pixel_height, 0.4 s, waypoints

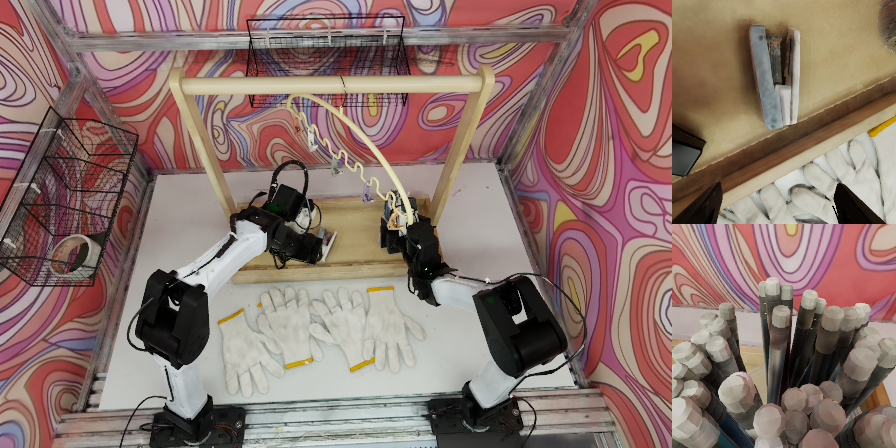R 153 849 579, -17 32 93, 98 -1 19, 80. L -81 871 494, 32 92 23, 91 -22 -35, 72. Camera 987, -1 83 55, 100 1 0

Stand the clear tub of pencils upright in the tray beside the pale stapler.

R398220135503501501459 L306253116500500500501
